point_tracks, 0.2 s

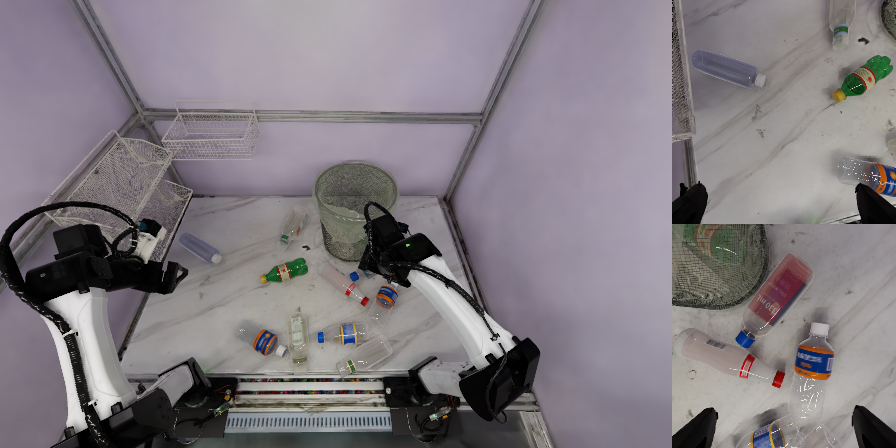R 135 122 766, 4 25 97, 93 34 -12, 88. L -411 108 661, 13 7 99, 97 19 -14, 93. Camera 880, 2 -63 -77
0: (391.3, 263.0, 0.650)
1: (366.2, 260.8, 0.773)
2: (403.0, 274.9, 0.760)
10: (120.0, 274.8, 0.543)
11: (186.1, 274.1, 0.654)
12: (144.6, 264.2, 0.669)

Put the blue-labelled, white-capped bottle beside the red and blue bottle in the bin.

0: (386.6, 277.8, 0.697)
1: (369.5, 274.9, 0.825)
2: (402.9, 292.9, 0.793)
10: (120.1, 274.9, 0.543)
11: (186.2, 274.1, 0.654)
12: (144.6, 264.3, 0.669)
